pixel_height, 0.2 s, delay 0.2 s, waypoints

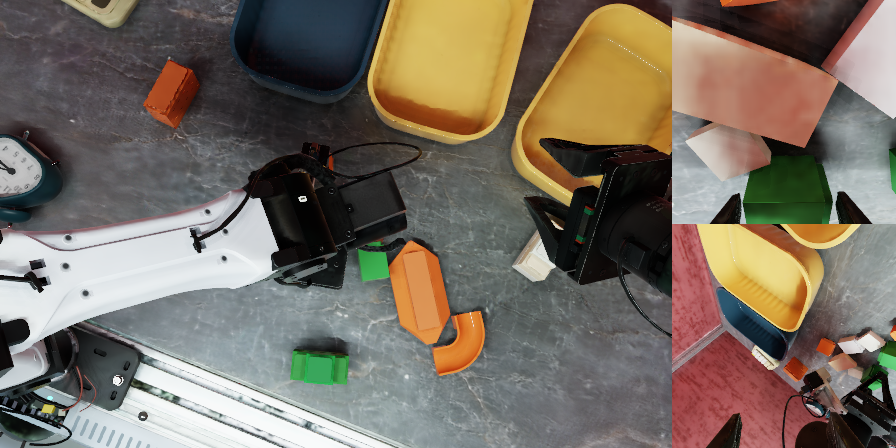R 194 517 120, -40 71 57, -6 61 -79, 49. L -27 712 66, 1 100 -2, 99 -1 -16, 57. Camera 743, 2 99 15, 100 -2 0

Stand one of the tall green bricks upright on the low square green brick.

R548176227500500500501 L302256030501500500501
